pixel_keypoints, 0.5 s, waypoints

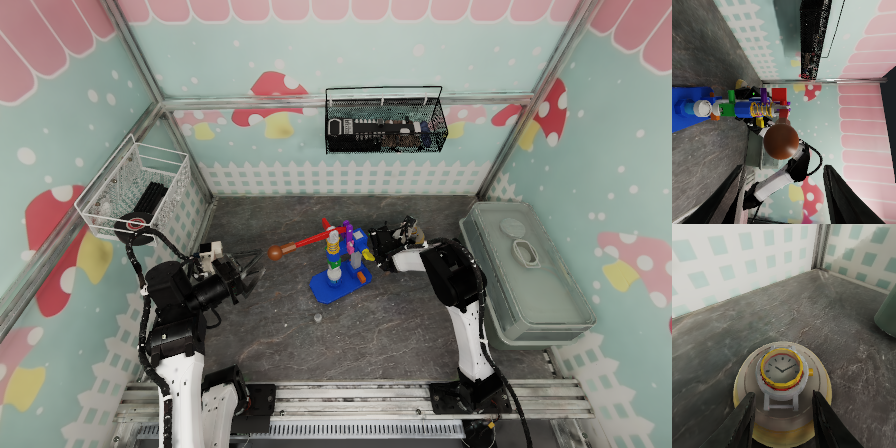R 261 46 1047, 60 -33 73, 76 50 -40, 43. L -177 90 658, 73 -45 52, 13 -66 -74, 59. Camera 883, 0 -63 -78

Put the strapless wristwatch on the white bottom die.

R556537500563510501580526497 L373603500422542496424573504
